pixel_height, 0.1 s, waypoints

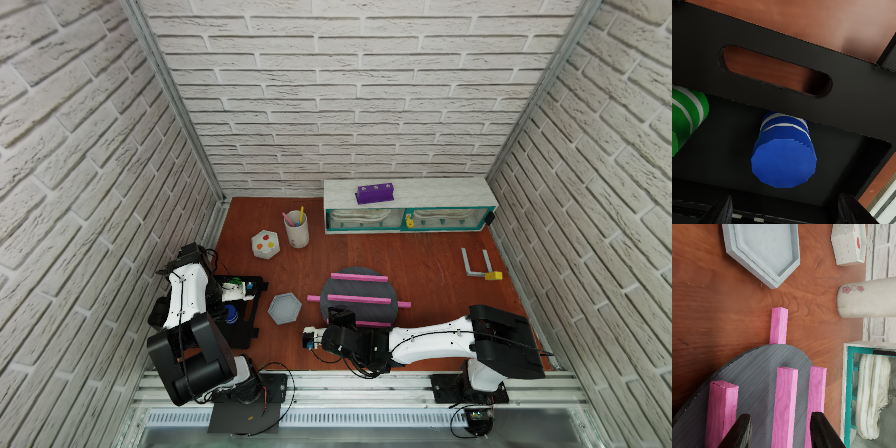R -12 792 289, -41 57 71, -4 -79 61, 33. L -341 784 313, -2 100 1, 25 1 -97, 63. Camera 879, 0 78 63, 100 0 0

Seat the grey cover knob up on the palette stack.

R309323065518471488499 L223307094501501500501
